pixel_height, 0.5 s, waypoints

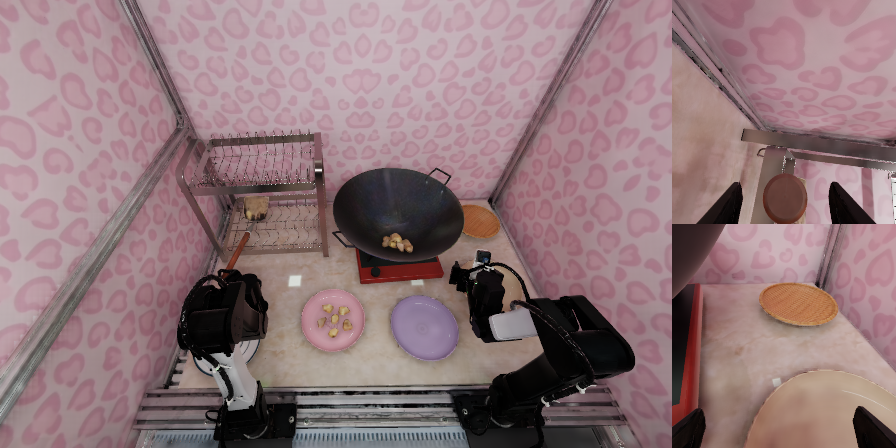R 413 777 484, 27 30 91, 96 -9 -26, 94. L -378 778 460, -73 19 65, -16 -98 11, 59. Camera 871, -2 75 66, 100 3 0

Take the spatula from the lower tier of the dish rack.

L223271086500505499488
